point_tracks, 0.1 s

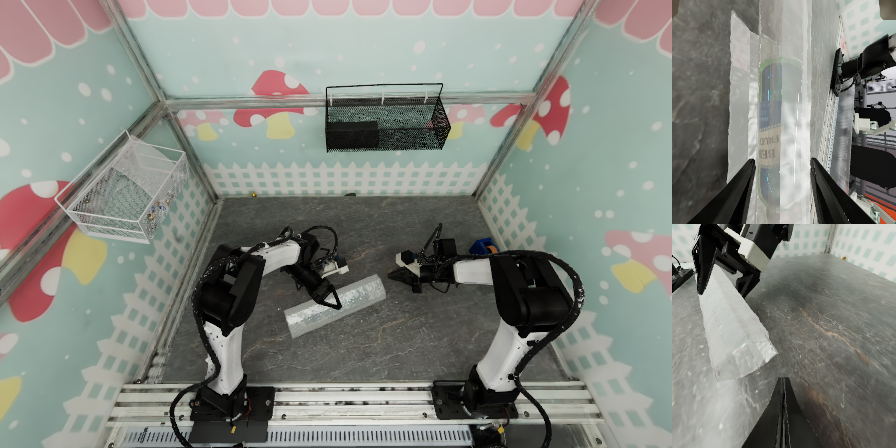R 185 171 836, -89 15 43, 18 -75 64, 0. L -5 237 775, 67 71 23, 28 4 -96, 55. Camera 796, 0 -63 -77
0: (430.5, 273.6, 0.785)
1: (392.1, 278.6, 0.830)
2: (392.3, 273.3, 0.843)
10: (307.2, 275.7, 0.748)
11: (338.0, 306.2, 0.739)
12: (331.2, 297.9, 0.811)

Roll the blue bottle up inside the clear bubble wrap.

0: (430.5, 273.6, 0.785)
1: (392.0, 278.7, 0.830)
2: (392.2, 273.3, 0.843)
10: (307.2, 275.0, 0.735)
11: (337.4, 307.0, 0.738)
12: (327.9, 294.1, 0.819)
